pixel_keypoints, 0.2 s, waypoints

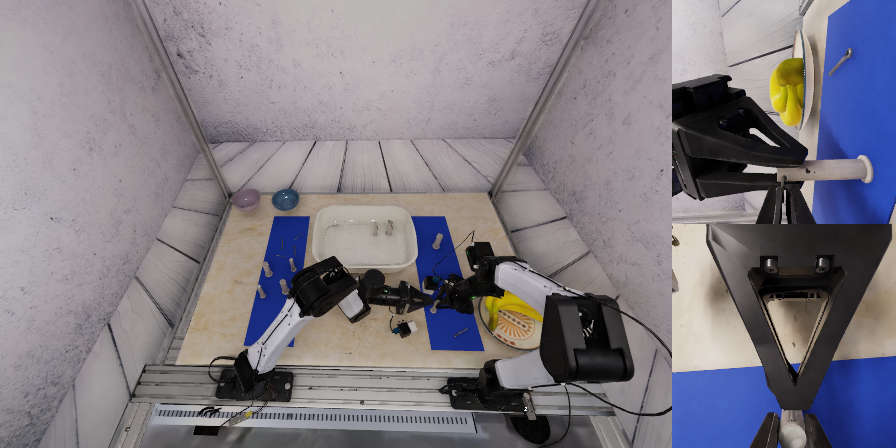R 310 236 844, -46 53 72, 13 -76 64, 13. L 276 231 846, 99 9 -9, 1 65 76, 2. Camera 862, -4 -65 -76

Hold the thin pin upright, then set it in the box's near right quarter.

R635599501603626504602617494 L553608500592617496594614504
